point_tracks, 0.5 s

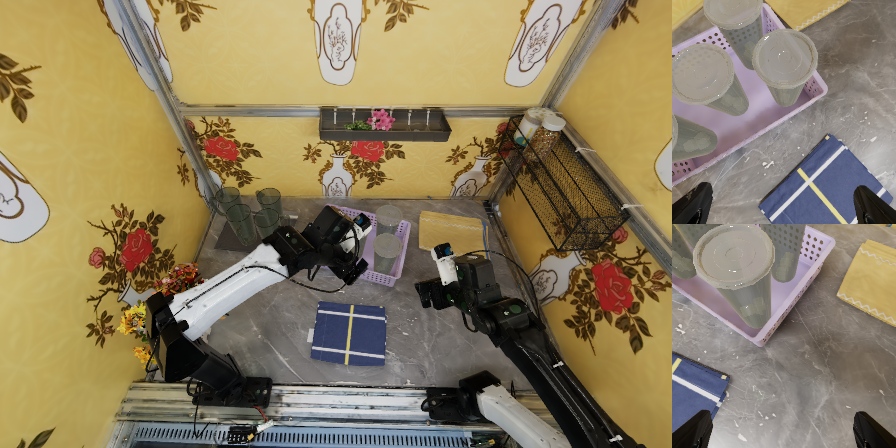R 258 154 756, -19 -6 98, 96 -22 18, 90. L 38 86 743, 48 17 86, 64 59 -48, 90. Camera 883, -1 -63 -78
0: (462.4, 296.4, 0.638)
1: (415.0, 287.6, 0.746)
2: (452.3, 277.0, 0.766)
10: (327.2, 253.3, 0.640)
11: (365.3, 271.4, 0.717)
12: (337.1, 243.9, 0.769)

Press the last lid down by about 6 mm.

done
